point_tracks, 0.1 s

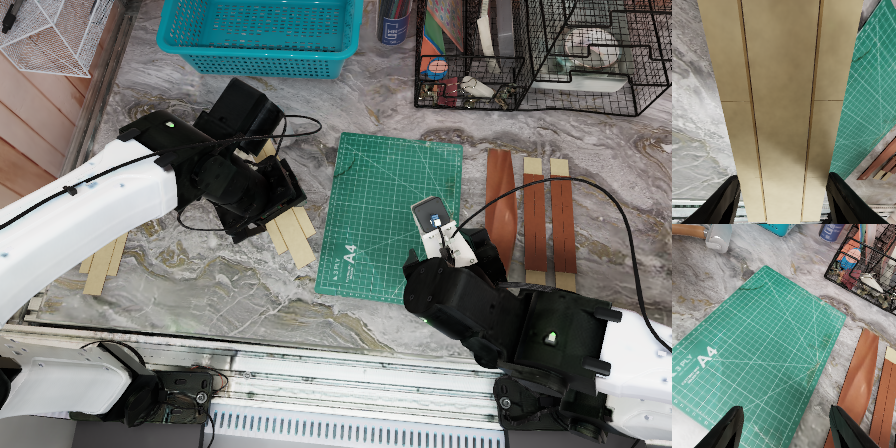R 136 29 614, -13 -47 87, 90 -43 -10, 60. L -81 -18 661, 31 23 92, 84 -52 -15, 63. Camera 721, -4 -36 -93
0: (472.3, 300.5, 0.509)
1: (410.1, 258.5, 0.618)
2: (464.9, 232.9, 0.611)
10: (237.7, 186.3, 0.551)
11: (303.6, 196.6, 0.655)
12: (256.6, 226.8, 0.668)

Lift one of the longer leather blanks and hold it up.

0: (418.6, 329.4, 0.505)
1: (358.1, 269.3, 0.599)
2: (412.6, 240.1, 0.587)
10: (249.5, 181.7, 0.551)
11: (303.2, 196.6, 0.658)
12: (279.8, 213.2, 0.665)
